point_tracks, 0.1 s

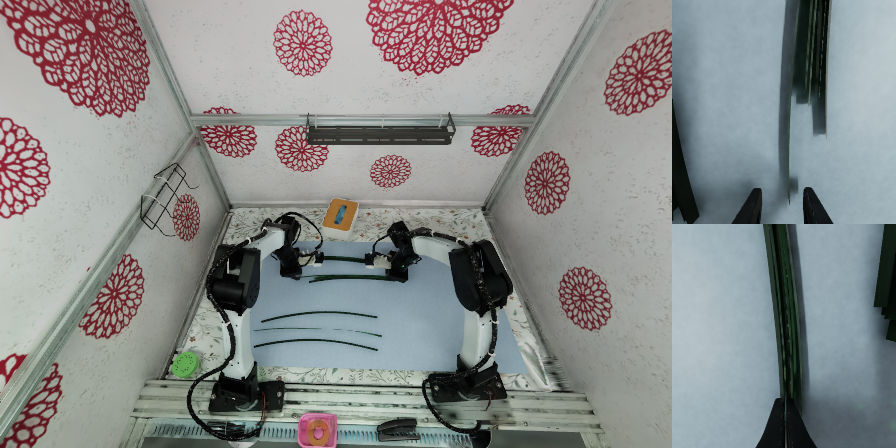R 189 190 992, -23 62 75, 16 -74 65, 0. L -142 180 1007, 17 64 75, 11 74 -66, 29. Camera 901, -2 -66 -75
0: (402.8, 259.6, 0.902)
1: (388.8, 279.5, 0.986)
2: (389.0, 274.7, 0.999)
10: (286.9, 255.3, 0.917)
11: (297.0, 279.6, 0.991)
12: (296.8, 268.0, 1.023)

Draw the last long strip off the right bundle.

0: (402.8, 259.6, 0.902)
1: (388.8, 279.6, 0.986)
2: (389.0, 274.7, 0.999)
10: (288.0, 257.0, 0.923)
11: (298.4, 280.7, 0.997)
12: (298.0, 269.5, 1.028)
